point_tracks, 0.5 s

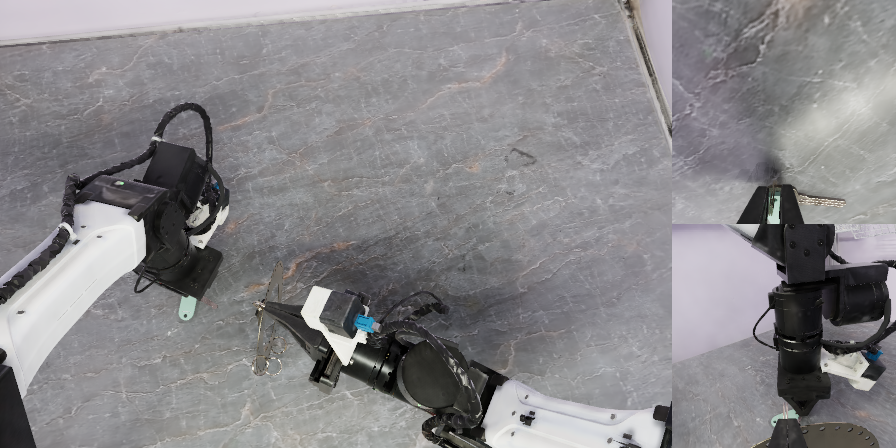R -64 96 569, -91 -38 15, 41 -81 41, 2. L -202 77 734, -2 37 93, 92 38 -13, 6. Camera 741, 0 -33 -94
0: (378.9, 359.3, 0.551)
1: (271.8, 321.5, 0.565)
2: (281.0, 303.8, 0.574)
10: (167.7, 250.9, 0.623)
11: (199.8, 282.6, 0.732)
12: (183.4, 275.3, 0.736)

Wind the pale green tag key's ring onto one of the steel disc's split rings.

0: (378.8, 359.3, 0.551)
1: (272.1, 320.8, 0.565)
2: (280.6, 304.5, 0.573)
10: (166.9, 248.0, 0.618)
11: (199.4, 280.4, 0.728)
12: (182.6, 272.9, 0.731)
